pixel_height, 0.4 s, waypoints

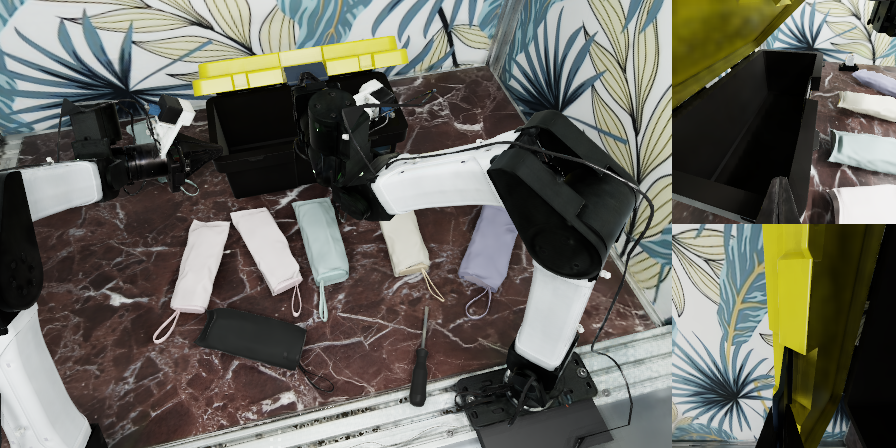R -47 460 576, -24 -1 97, 0 100 1, 4. L -209 578 537, 85 27 45, 46 1 -89, 0. Camera 722, 0 83 56, 100 0 0

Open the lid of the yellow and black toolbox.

R302049291496498498496 L216158127495497501501
